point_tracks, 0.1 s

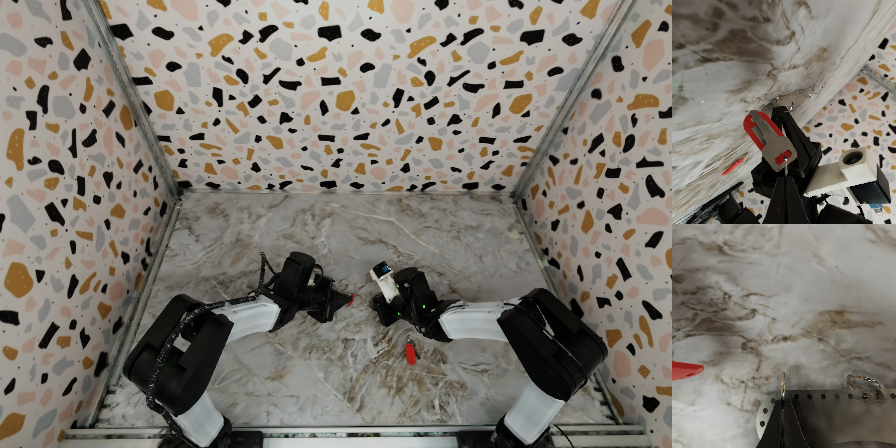R 109 202 949, -48 3 88, 81 -38 45, 2. L 27 182 883, 76 13 63, 21 -98 -5, 2. Camera 875, 2 -64 -77
0: (406.5, 308.3, 0.844)
1: (374.0, 302.2, 0.945)
2: (380.2, 298.3, 0.954)
10: (307.2, 298.0, 0.807)
11: (347.9, 293.7, 0.882)
12: (346.0, 302.3, 0.883)

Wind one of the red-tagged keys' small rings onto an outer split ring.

0: (413.7, 307.4, 0.829)
1: (378.0, 297.2, 0.926)
2: (383.9, 293.5, 0.936)
10: (309.1, 298.0, 0.797)
11: (347.7, 291.4, 0.879)
12: (344.9, 298.5, 0.884)
